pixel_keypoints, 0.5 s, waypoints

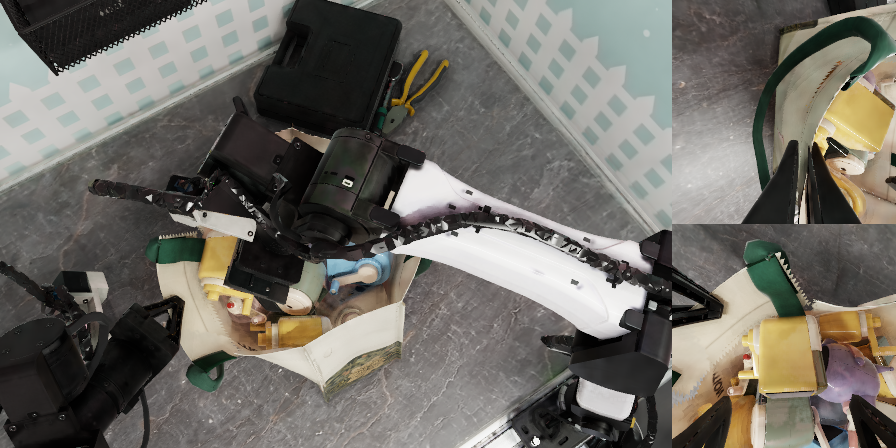R -93 26 622, -44 26 86, 20 -90 38, 86. L -191 99 639, 28 -48 83, 60 -59 -54, 5. Camera 820, 0 -35 -94

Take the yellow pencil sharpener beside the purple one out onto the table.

R437511585393607576415492568 L274736500342620502334632498
